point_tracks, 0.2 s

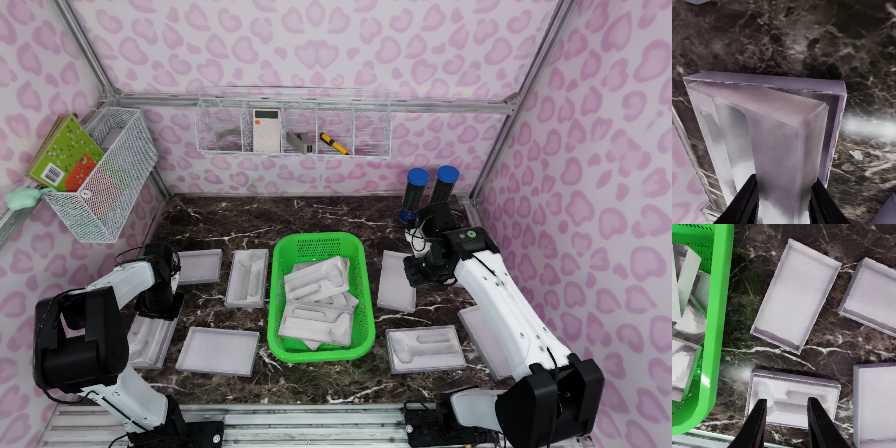R 193 123 771, -8 37 93, 97 -16 15, 28. L -467 247 875, -33 62 71, 95 22 24, 34. Camera 876, 1 -64 -77
0: (436.0, 263.3, 0.660)
1: (407.9, 278.0, 0.767)
2: (426.7, 274.3, 0.775)
10: (159.2, 295.3, 0.789)
11: (172.7, 317.7, 0.881)
12: (151.0, 314.5, 0.868)

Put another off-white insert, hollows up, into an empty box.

0: (436.0, 263.3, 0.660)
1: (407.7, 278.1, 0.767)
2: (426.9, 274.2, 0.775)
10: (158.2, 296.6, 0.786)
11: (166.5, 317.7, 0.875)
12: (158.5, 316.6, 0.871)
